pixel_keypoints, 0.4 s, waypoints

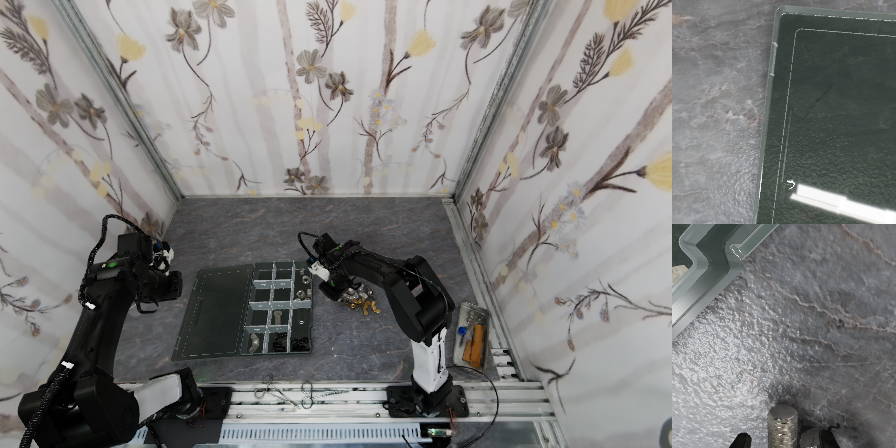R -4 217 928, -11 58 81, 64 -58 50, 30. L -438 182 793, -5 36 93, 99 -13 10, 20. Camera 887, 0 -64 -77

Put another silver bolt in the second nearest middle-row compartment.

R501583517492614515504595518 L315589500345599500334602501
